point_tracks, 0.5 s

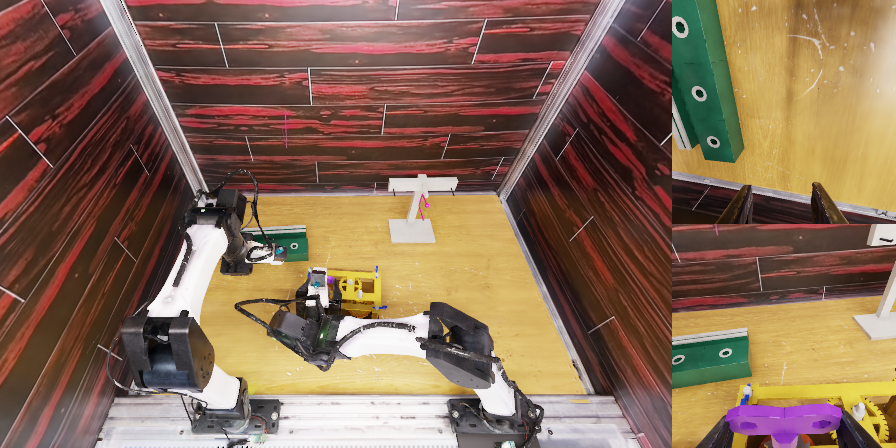R -37 152 813, 7 -61 79, 100 8 -3, 64. L -231 107 814, 1 47 88, 2 88 -47, 33. Camera 885, -1 -63 -77
0: (315.7, 322.9, 0.718)
1: (305.4, 281.6, 0.814)
2: (337.7, 284.6, 0.812)
10: (232.7, 246.7, 0.708)
11: (245.3, 275.5, 0.801)
12: (247.7, 255.9, 0.826)

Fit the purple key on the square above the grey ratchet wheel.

0: (316.0, 324.3, 0.719)
1: (313.5, 283.7, 0.815)
2: (329.9, 284.9, 0.813)
10: (232.8, 246.6, 0.708)
11: (245.3, 275.6, 0.801)
12: (247.7, 255.8, 0.826)
